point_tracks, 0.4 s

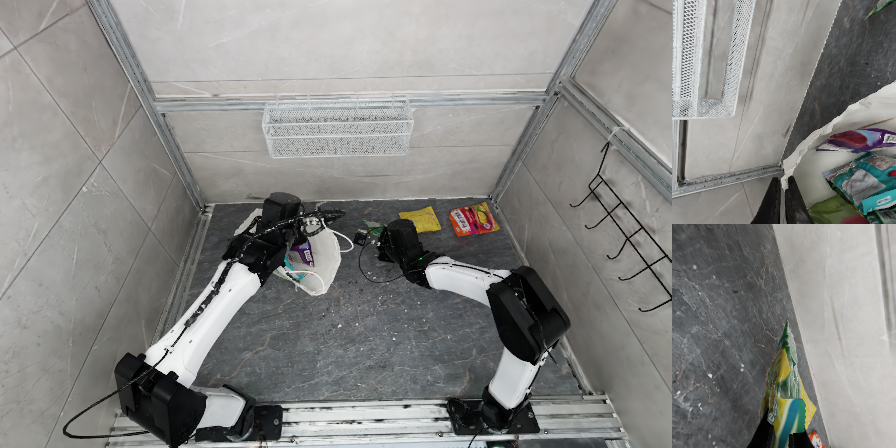R 143 34 950, -22 -32 92, 25 -93 -26, 8. L -109 -25 767, 4 -35 93, 33 89 32, 3. Camera 903, -1 -64 -77
0: (398.5, 250.8, 0.839)
1: (381.3, 239.4, 0.954)
2: (384.0, 231.0, 0.946)
10: (282.5, 232.3, 0.655)
11: (293.8, 218.1, 0.771)
12: (290.4, 209.9, 0.764)

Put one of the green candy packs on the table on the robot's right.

0: (388.3, 242.7, 0.902)
1: (376.7, 226.7, 1.012)
2: (377.6, 221.0, 1.002)
10: (282.3, 232.3, 0.655)
11: (293.5, 217.6, 0.771)
12: (290.4, 210.4, 0.764)
